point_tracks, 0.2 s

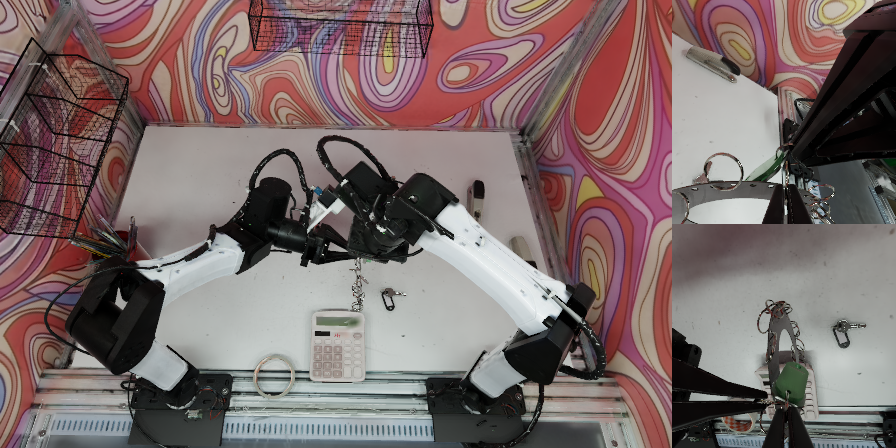R 61 49 772, -15 29 94, 97 24 8, 2. L 29 55 795, 96 28 5, -6 37 -93, 1. Camera 932, 1 -50 -87
0: (385.7, 232.6, 0.659)
1: (363.1, 248.7, 0.771)
2: (374.3, 251.4, 0.773)
10: (291.3, 235.1, 0.790)
11: (351.0, 255.1, 0.785)
12: (351.3, 250.3, 0.805)

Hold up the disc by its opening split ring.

0: (386.5, 233.5, 0.658)
1: (363.2, 250.6, 0.769)
2: (373.5, 253.2, 0.771)
10: (290.4, 233.1, 0.801)
11: (349.6, 250.7, 0.805)
12: (349.5, 245.3, 0.823)
